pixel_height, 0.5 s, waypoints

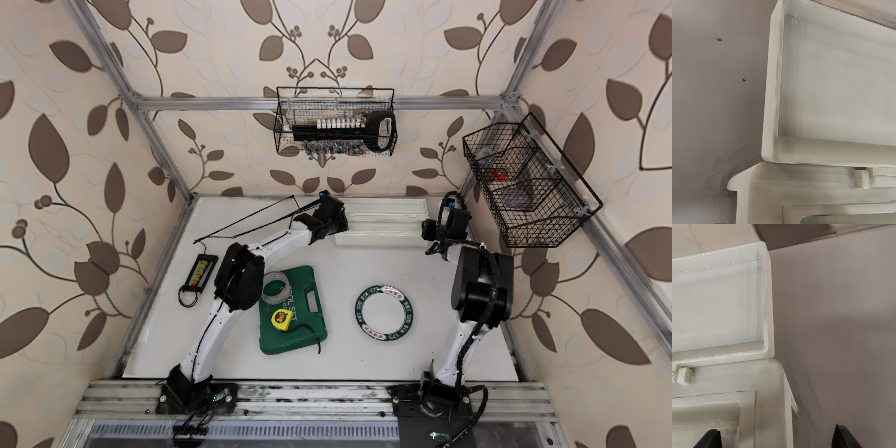R 324 800 631, -6 56 83, 97 22 -7, 47. L 0 806 651, 29 70 65, 92 -38 0, 48. Camera 881, -1 78 62, 100 1 0

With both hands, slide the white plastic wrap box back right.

R409211179495493476501 L324230152508501504499
